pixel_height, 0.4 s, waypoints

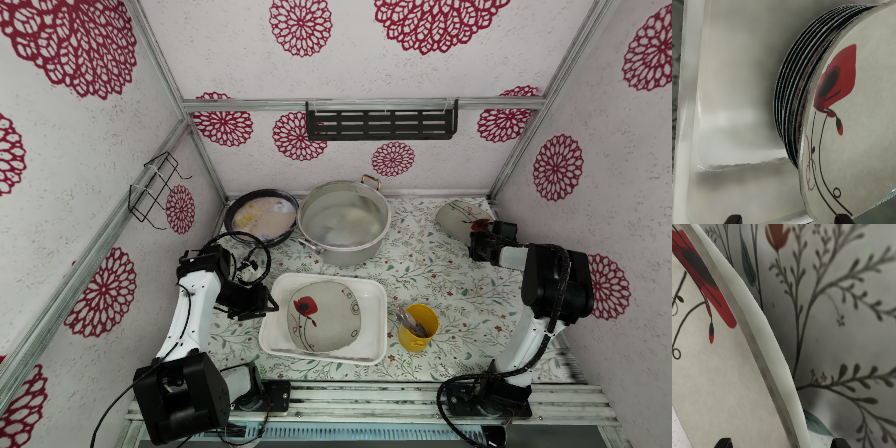R 475 821 600, 2 67 74, -3 74 -67, 42. L -198 710 304, 51 86 6, 85 -52 11, 40. Camera 857, -2 76 64, 100 2 0

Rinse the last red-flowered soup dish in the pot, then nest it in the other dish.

R473241036500500500458 L268310147500500500501
